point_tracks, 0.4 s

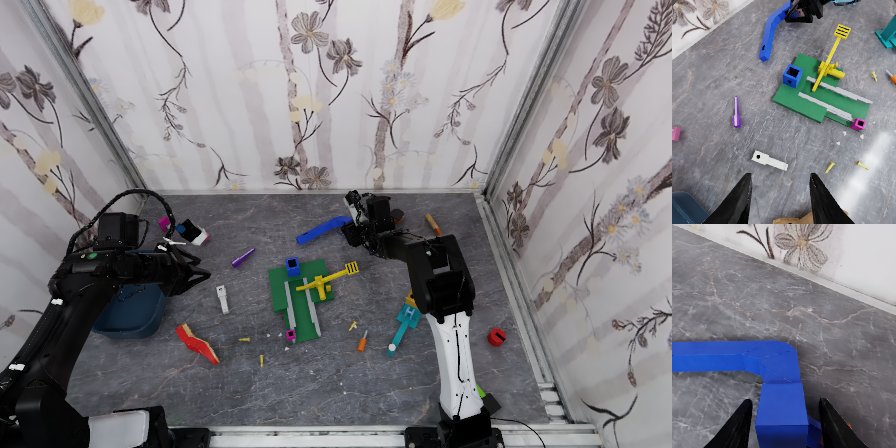R 45 5 1111, -44 -14 88, 84 -41 35, 46. L -301 99 811, 54 10 83, 65 58 -49, 39. Camera 903, 0 -64 -77
0: (372.0, 232.2, 1.004)
1: (341.9, 230.4, 1.099)
2: (359.8, 221.3, 1.122)
10: (146.3, 269.1, 0.711)
11: (205.8, 277.6, 0.796)
12: (193.3, 260.3, 0.825)

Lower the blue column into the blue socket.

0: (370.3, 228.3, 1.001)
1: (339.6, 225.5, 1.094)
2: (357.9, 216.1, 1.117)
10: (146.3, 269.1, 0.711)
11: (205.8, 277.8, 0.796)
12: (193.0, 260.2, 0.826)
